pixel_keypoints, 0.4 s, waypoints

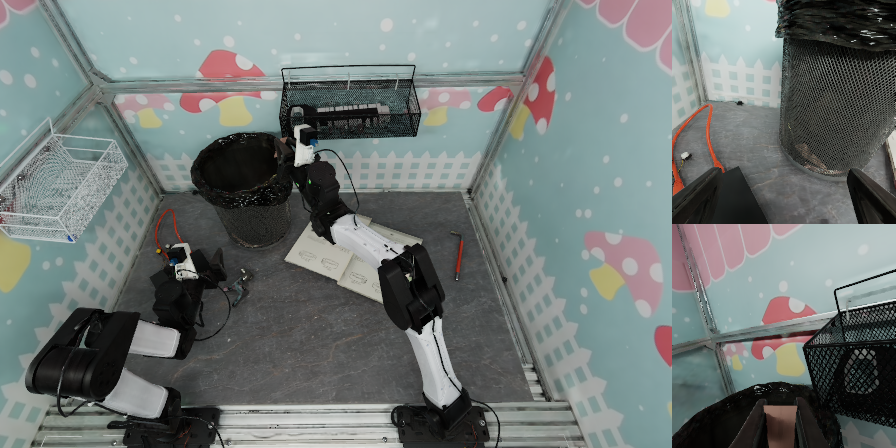R -131 -199 811, -52 -81 28, 78 -32 53, 17. L -357 83 880, -3 -74 68, 99 -9 -5, 93. Camera 882, 0 -63 -78

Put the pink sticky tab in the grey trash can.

R450431507419378501430372493 L355605500389544499346549500
